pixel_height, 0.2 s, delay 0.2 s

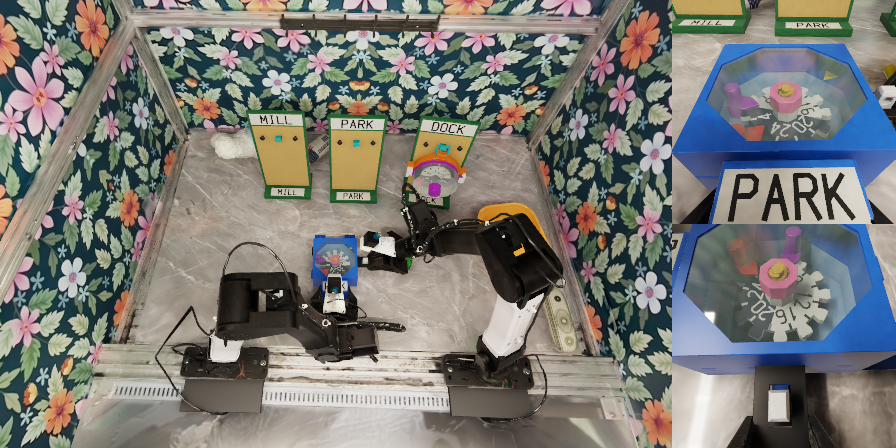R 93 960 451, -73 68 0, 2 2 100, 30. L -6 955 371, 1 36 93, 100 1 -2, 66. Camera 990, 0 86 51, 100 0 0

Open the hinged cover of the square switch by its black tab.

R370254077500500497497 L335290035500500500459
